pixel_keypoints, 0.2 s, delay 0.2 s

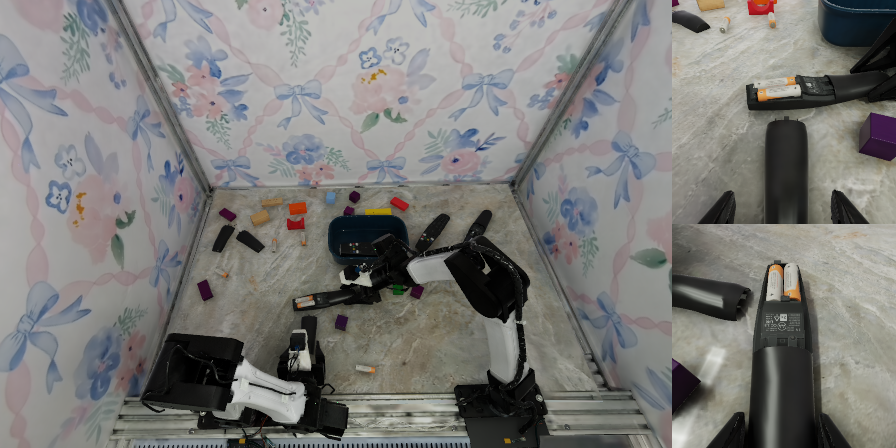R 31 203 931, -83 45 31, -20 -78 60, 39. L -78 309 809, 0 -47 88, 100 -2 -1, 59. Camera 882, -2 -61 -80

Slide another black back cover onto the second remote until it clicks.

R547580500512609513509600488 L467743525488679521455679522
